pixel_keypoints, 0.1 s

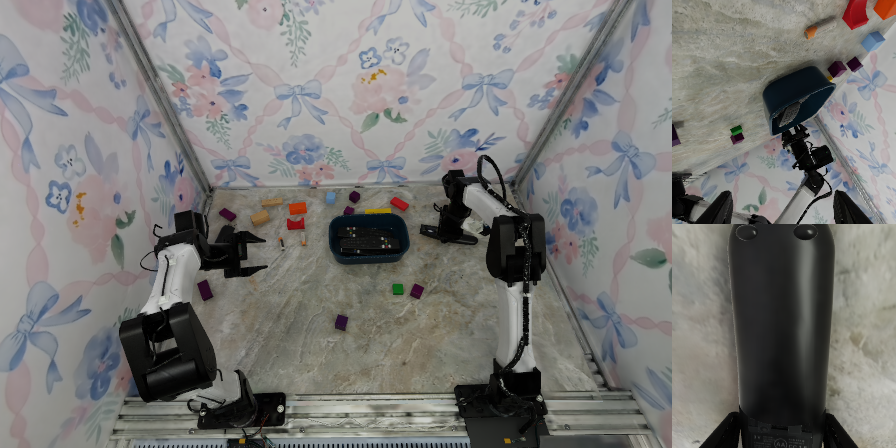R 359 32 1050, 5 53 85, -29 82 -49, 45. L -195 77 832, 70 3 71, -10 -98 15, 62. Camera 882, -2 -61 -80

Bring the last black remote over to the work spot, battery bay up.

R618484500609509491608519510 L381547500425523499427566501
